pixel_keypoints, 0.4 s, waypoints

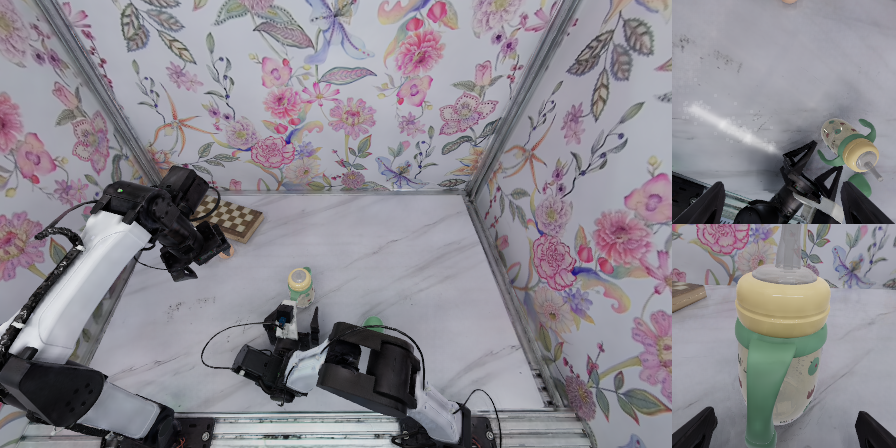R -98 225 784, 17 -65 75, 99 9 -14, 89. L -275 84 655, 8 48 88, 79 -56 23, 76. Camera 798, 0 -64 -77

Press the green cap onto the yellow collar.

R449700439443627449483636452 L348521515397537512355578512
